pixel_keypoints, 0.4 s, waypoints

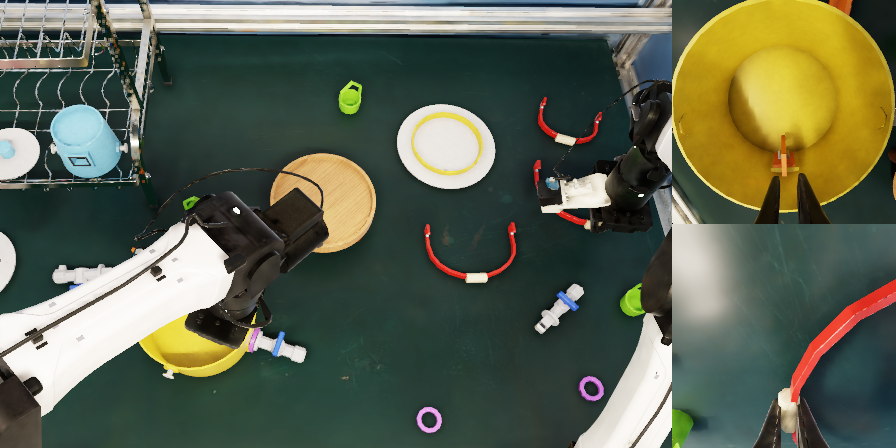R 390 -2 948, -5 47 88, 7 -88 47, 12. L -138 108 782, -24 34 91, 33 -85 41, 13. Camera 866, 5 -43 -90

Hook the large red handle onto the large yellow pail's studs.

R802429483765499490763481484 L398594500393615499384646501
